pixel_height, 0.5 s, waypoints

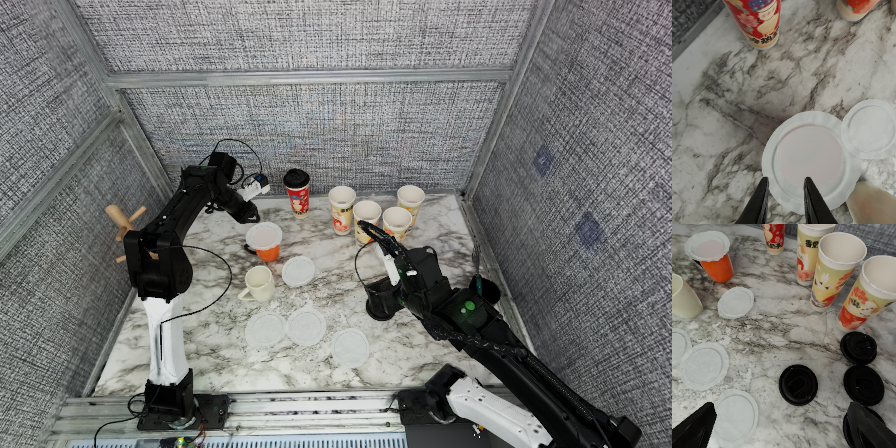R 104 640 389, -33 65 68, 90 -1 44, 93. L -266 711 662, 32 90 29, 70 -2 -72, 25. Camera 874, -1 75 66, 100 2 0

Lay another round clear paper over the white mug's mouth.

R386281234500500500501 L291271118486503516515
